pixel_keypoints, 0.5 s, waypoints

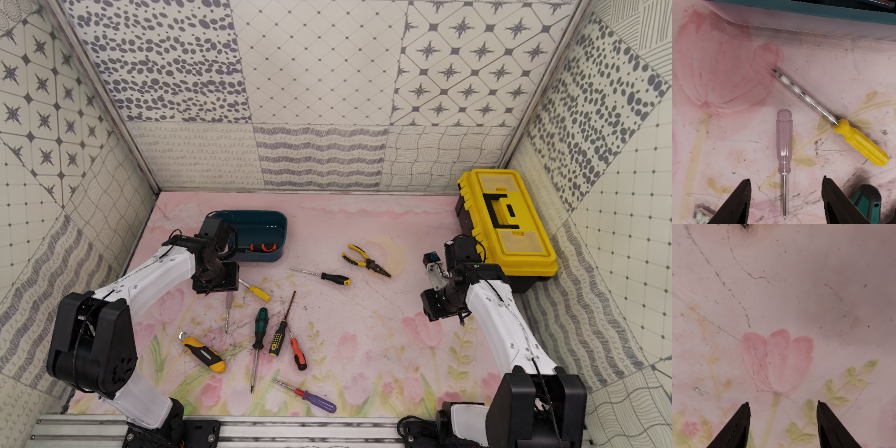R 244 204 853, -7 44 90, 97 -19 17, 50. L -293 161 920, -4 44 90, 100 -6 7, 52. Camera 902, 1 -63 -78

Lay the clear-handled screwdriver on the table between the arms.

R618607500586631499614620501 L380579542405595538381598540
